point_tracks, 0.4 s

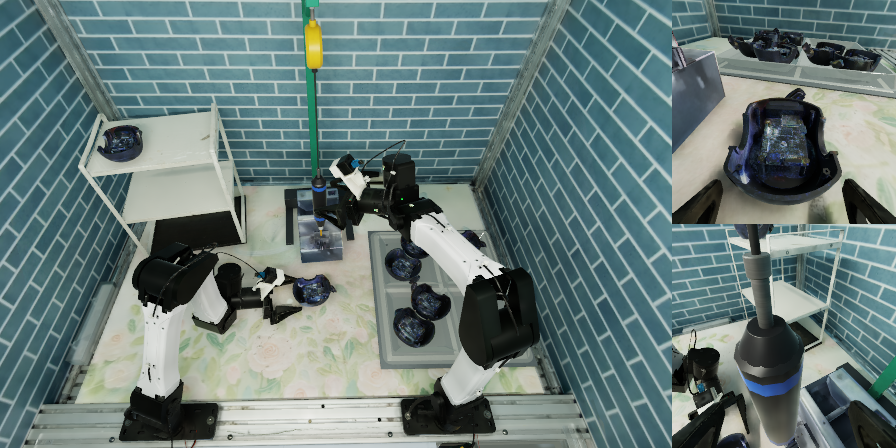R -19 -61 813, -89 -10 44, 37 -72 59, 91. L -112 192 958, 96 -2 29, 21 73 -65, 89. Camera 896, 1 -62 -78
0: (376.7, 201.3, 0.761)
1: (318.2, 214.4, 0.780)
2: (336.5, 182.0, 0.846)
10: (249.8, 298.0, 0.924)
11: (297.9, 312.2, 0.923)
12: (292.4, 277.8, 0.994)

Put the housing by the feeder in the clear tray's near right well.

0: (386.5, 213.6, 0.747)
1: (329.9, 235.8, 0.772)
2: (344.2, 200.1, 0.840)
10: (223.1, 295.1, 0.878)
11: (275.1, 305.2, 0.884)
12: (267.2, 269.7, 0.951)
